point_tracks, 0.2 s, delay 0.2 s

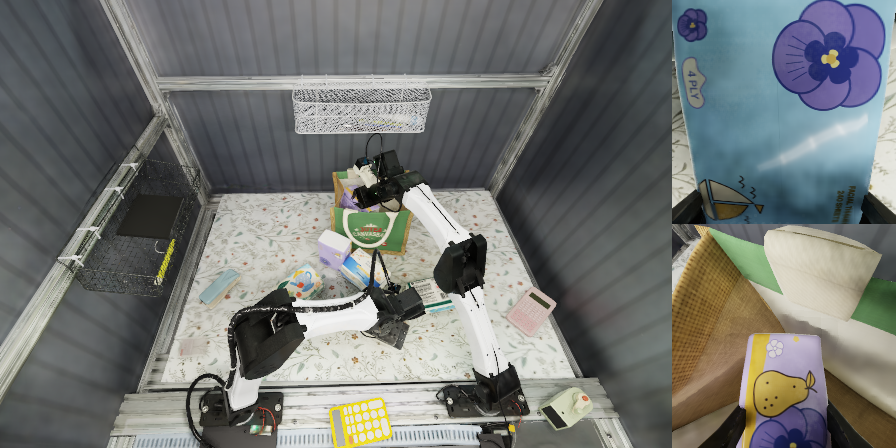R 78 -85 989, -48 9 87, 81 -33 49, 47. L 122 292 836, 12 44 89, 90 33 -28, 90. Camera 881, -1 -63 -77
0: (382.2, 191.2, 0.885)
1: (351.7, 201.1, 0.973)
2: (367.4, 195.2, 1.005)
10: (380.4, 322.4, 0.729)
11: (398.7, 337.6, 0.820)
12: (361.5, 320.5, 0.851)

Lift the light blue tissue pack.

0: (378.3, 199.1, 0.919)
1: (356.5, 208.0, 1.021)
2: (361.6, 206.2, 1.031)
10: (381.1, 321.3, 0.730)
11: (397.9, 337.6, 0.822)
12: (360.9, 320.2, 0.851)
